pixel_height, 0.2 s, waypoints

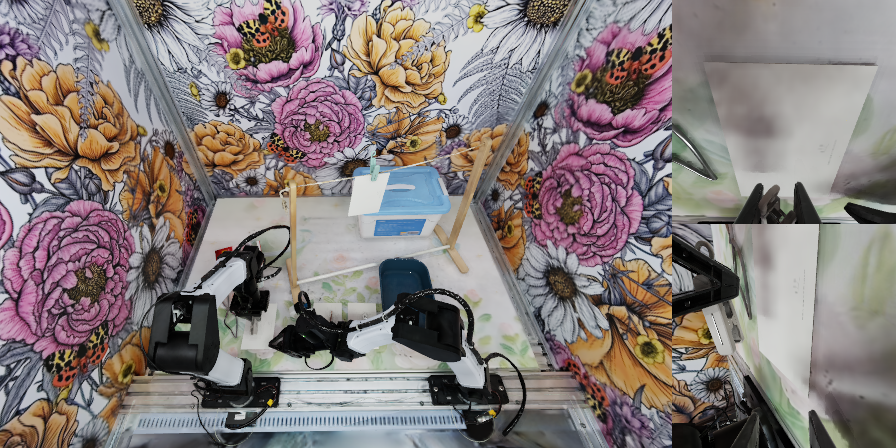R -171 848 267, -86 50 6, 51 86 2, 30. L -242 835 342, 0 98 -18, 100 0 2, 20. Camera 882, 0 76 65, 100 0 0

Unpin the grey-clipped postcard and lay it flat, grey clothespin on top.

R278342050501500502501 L258318034500501500489
